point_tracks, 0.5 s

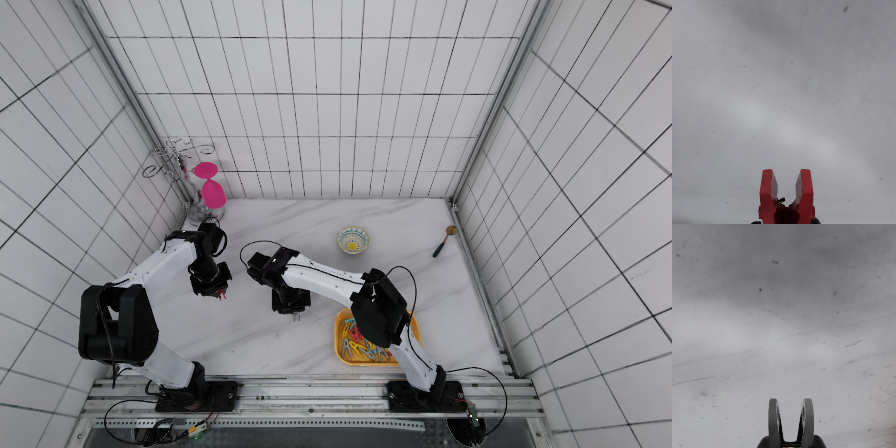R -118 250 831, 3 64 77, 99 -13 7, 16. L -352 206 863, 0 67 74, 86 -38 34, 16. Camera 887, 0 -64 -77
0: (289.4, 290.5, 0.739)
1: (289.5, 310.3, 0.830)
2: (301.8, 308.5, 0.832)
10: (206.7, 270.4, 0.774)
11: (226.0, 289.2, 0.870)
12: (214.2, 294.7, 0.857)

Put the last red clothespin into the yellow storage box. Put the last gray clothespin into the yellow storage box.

0: (291.6, 287.9, 0.727)
1: (293.6, 307.2, 0.820)
2: (300.6, 306.3, 0.821)
10: (206.1, 268.7, 0.766)
11: (223.5, 288.2, 0.861)
12: (216.9, 291.3, 0.854)
